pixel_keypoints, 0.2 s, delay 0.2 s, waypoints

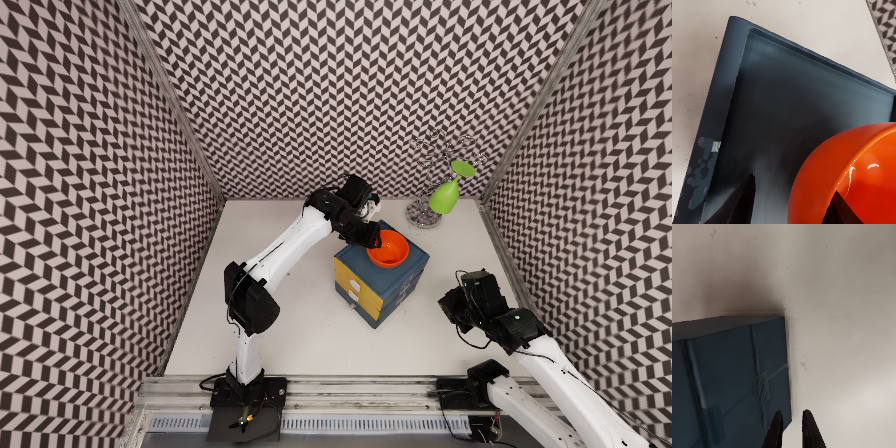R 299 222 770, -20 9 98, 52 86 2, 9. L 103 53 779, 54 41 73, 76 14 -64, 39. Camera 889, -2 -63 -78

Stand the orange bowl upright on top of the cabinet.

R635632500603609500610627500 L515502493546530491526523498
